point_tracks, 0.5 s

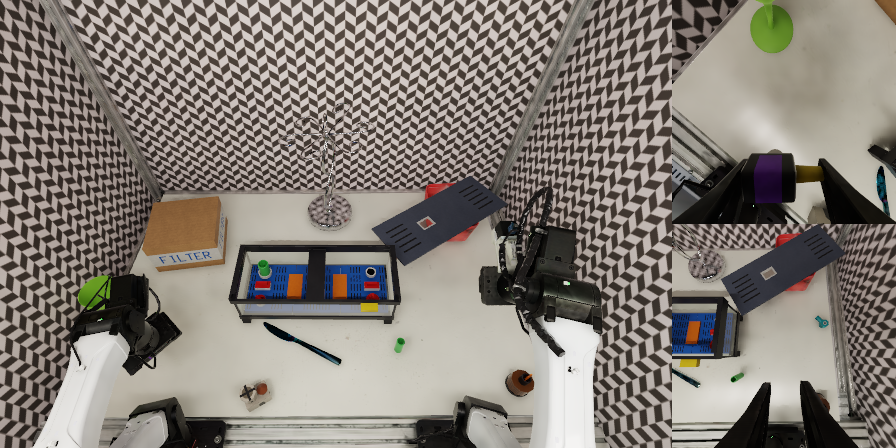R 309 114 704, 1 6 100, 100 -1 -1, 31. L -401 271 784, -19 45 87, 67 -59 45, 66. Camera 889, -1 -63 -78
0: (522.5, 288.7, 0.584)
1: (478.3, 281.3, 0.704)
2: (504.0, 281.1, 0.704)
10: (139.2, 337.3, 0.679)
11: (172.1, 332.4, 0.803)
12: (137.2, 361.1, 0.764)

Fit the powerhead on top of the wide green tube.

0: (522.5, 288.7, 0.584)
1: (478.3, 281.4, 0.704)
2: (504.2, 281.2, 0.704)
10: (188.3, 282.4, 0.662)
11: (220.7, 291.6, 0.780)
12: (184.3, 305.7, 0.758)
